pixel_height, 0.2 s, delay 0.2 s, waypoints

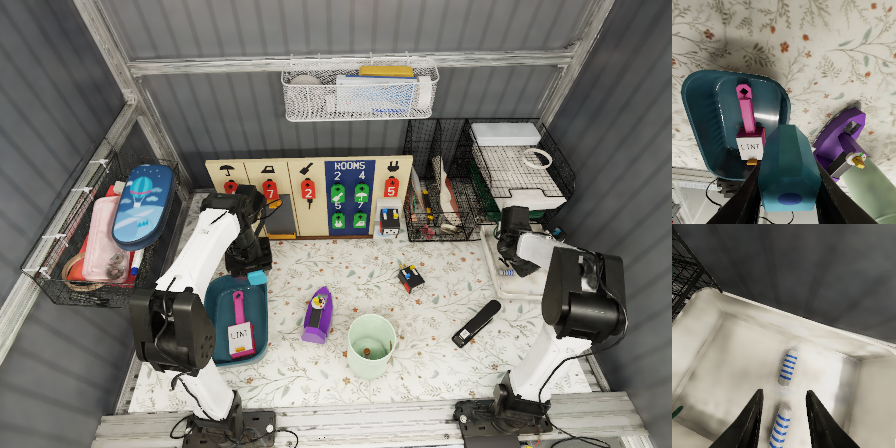R 526 834 506, 62 75 23, 31 4 -95, 39. L -210 735 420, 1 100 -1, 97 -1 24, 42. Camera 900, -1 79 61, 100 2 0

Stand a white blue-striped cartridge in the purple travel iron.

R529262064498501498501 L256273166500499500458
